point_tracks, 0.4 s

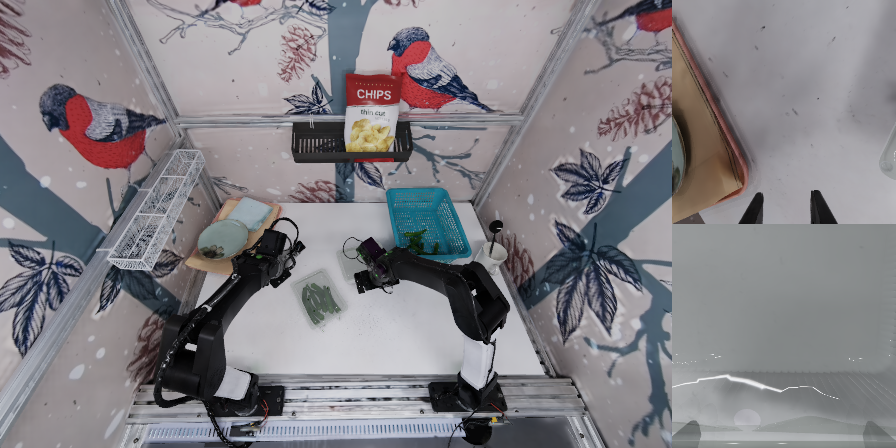R 129 208 955, -7 42 90, 96 -21 17, 90. L -196 148 893, -9 18 98, 65 76 -8, 27. Camera 898, 0 -64 -77
0: (380.1, 274.6, 0.847)
1: (358.0, 287.2, 0.946)
2: (387.3, 279.6, 0.965)
10: (271.0, 268.4, 0.775)
11: (280.9, 274.7, 0.891)
12: (271.9, 263.6, 0.895)

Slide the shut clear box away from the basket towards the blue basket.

0: (372.3, 258.7, 0.883)
1: (352.0, 272.9, 0.981)
2: (380.4, 265.8, 1.000)
10: (269.3, 257.9, 0.811)
11: (269.6, 264.0, 0.925)
12: (259.8, 253.7, 0.918)
